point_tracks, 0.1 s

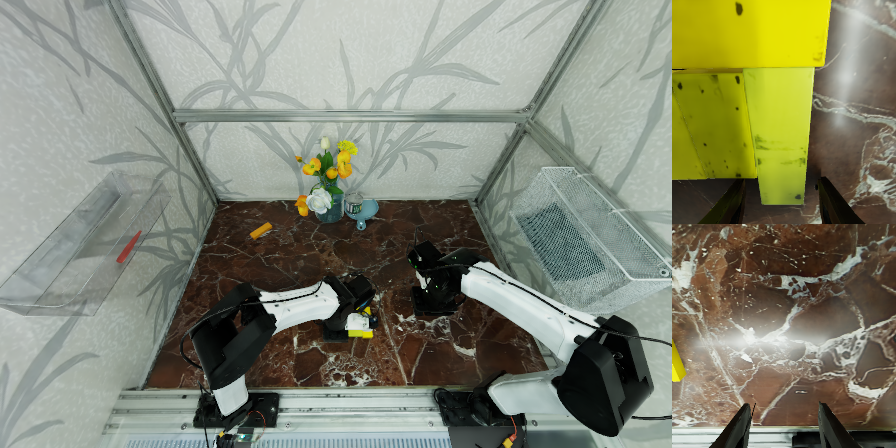R 247 243 703, 0 64 77, 100 0 0, 50. L -1 315 750, -1 64 77, 0 77 -64, 52. Camera 796, 0 -64 -77
0: (437.9, 292.7, 0.611)
1: (412.0, 311.3, 0.703)
2: (437.4, 311.3, 0.703)
10: (336.1, 315.8, 0.658)
11: (335.7, 343.3, 0.727)
12: (335.7, 318.0, 0.773)

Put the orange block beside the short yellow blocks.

0: (437.9, 292.7, 0.611)
1: (412.1, 311.3, 0.703)
2: (437.4, 311.3, 0.703)
10: (336.1, 315.5, 0.655)
11: (336.0, 343.3, 0.724)
12: (335.9, 317.6, 0.771)
